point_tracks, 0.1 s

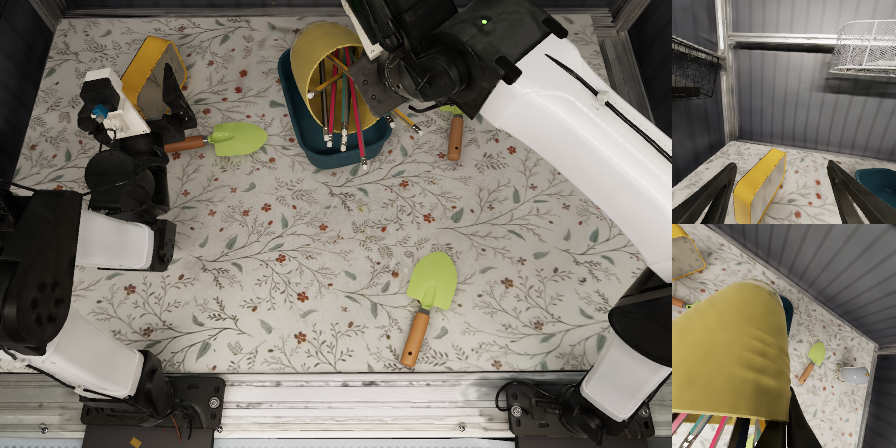R 64 -195 573, -9 -32 94, 85 -52 -10, 4. L -282 -203 646, -17 -97 19, 98 -17 -2, 93. Camera 726, -1 -37 -93
0: (410.1, 68.2, 0.460)
1: (378.8, 73.9, 0.574)
2: (395.5, 63.2, 0.572)
10: (143.4, 160.4, 0.623)
11: (175.0, 73.3, 0.645)
12: (97.3, 87.7, 0.647)

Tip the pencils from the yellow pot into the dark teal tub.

0: (389.3, 46.2, 0.464)
1: (368.1, 33.4, 0.569)
2: (381.0, 22.3, 0.563)
